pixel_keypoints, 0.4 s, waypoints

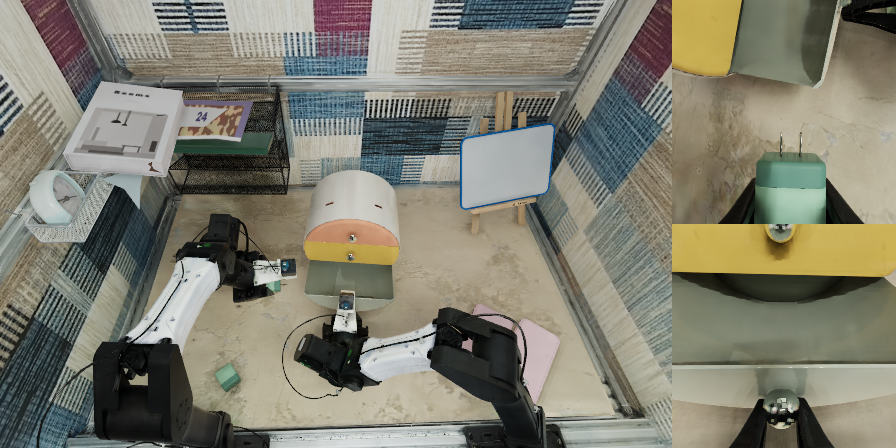R 29 213 899, 10 -49 86, 99 7 -8, 23. L -158 138 856, 40 32 86, 12 91 -39, 41. Camera 885, 0 -63 -77

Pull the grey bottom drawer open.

R508698483504638486518639487 L400573500433605502432573498
